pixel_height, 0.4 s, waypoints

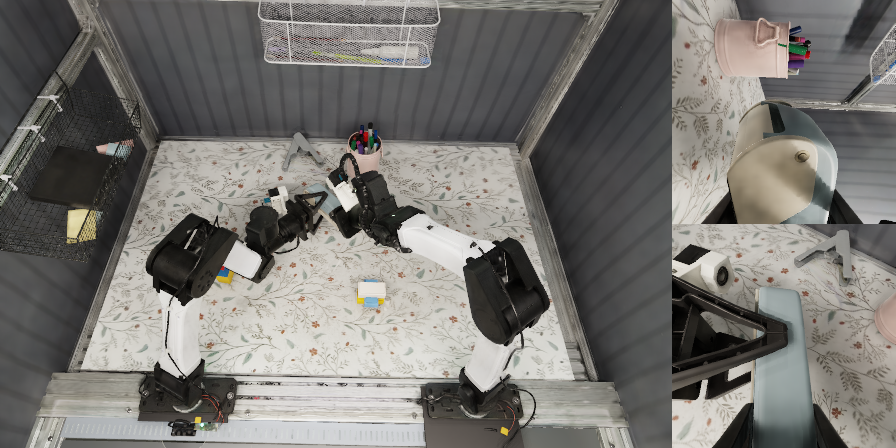R 13 809 556, -49 66 58, 77 0 64, 39. L -30 821 590, 73 5 68, 1 -100 6, 52. Camera 940, 0 84 54, 100 -1 0

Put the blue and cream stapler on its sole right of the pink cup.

R340210142505496497470 L322200135509501495490
